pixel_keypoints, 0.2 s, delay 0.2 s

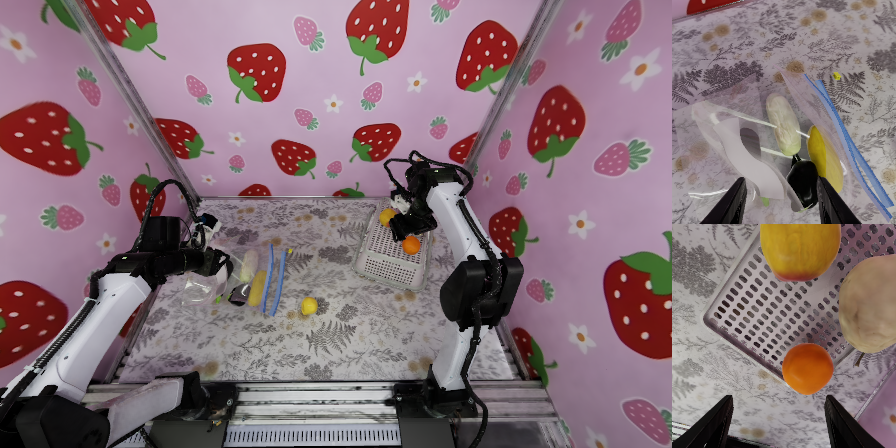R 212 33 744, -4 52 85, 93 -29 22, 72. L -333 89 698, 21 3 98, 94 26 -21, 50. Camera 796, 0 -64 -77

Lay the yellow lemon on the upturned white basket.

R559502462536541466561529464 L349554500
